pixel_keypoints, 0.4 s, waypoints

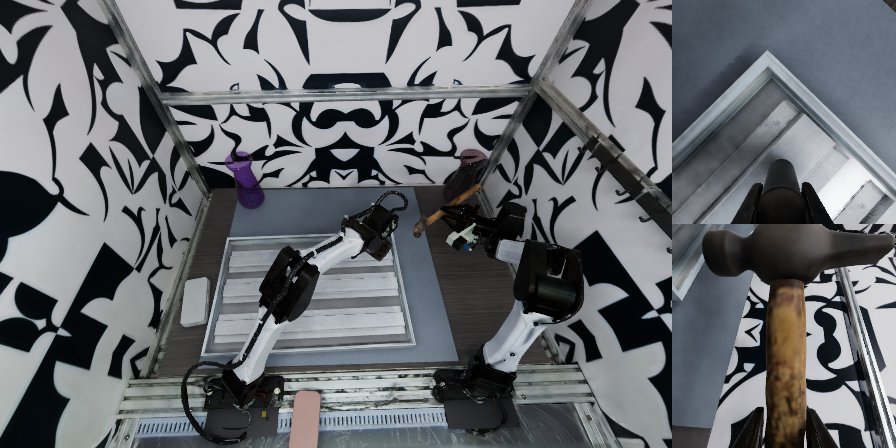R 340 -35 897, -86 -36 35, -4 -65 -76, 25. L 143 81 959, 33 23 92, 73 55 -40, 23. Camera 880, 0 -60 -80

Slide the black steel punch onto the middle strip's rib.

R646504500606486489608480511 L535533444547547452541538447
